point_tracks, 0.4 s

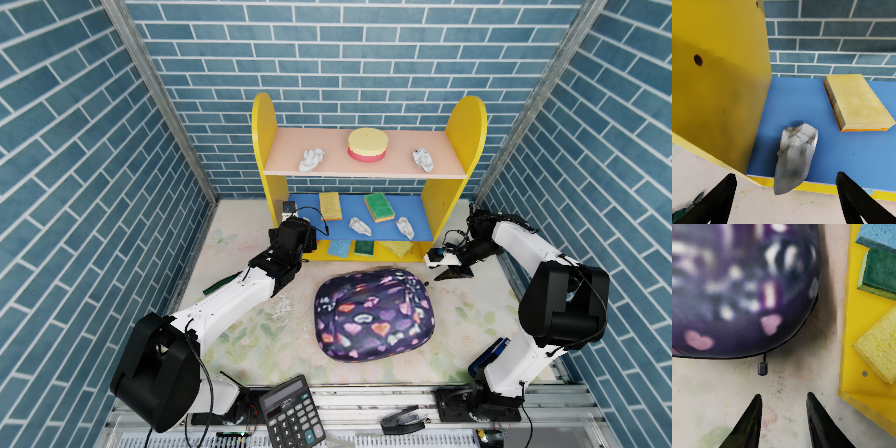R 304 148 776, -56 56 62, -14 -80 59, 37. L -124 18 760, -9 -39 92, 100 -6 7, 83. Camera 798, 1 -64 -77
0: (470.5, 253.5, 0.702)
1: (439.4, 281.2, 0.760)
2: (432.4, 264.3, 0.793)
10: (291.8, 249.4, 0.650)
11: (311.9, 229.1, 0.764)
12: (277.0, 231.1, 0.756)

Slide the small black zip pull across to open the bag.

0: (470.2, 254.8, 0.699)
1: (439.9, 284.5, 0.749)
2: (432.3, 267.9, 0.786)
10: (291.8, 249.4, 0.650)
11: (311.8, 229.1, 0.764)
12: (277.1, 231.1, 0.756)
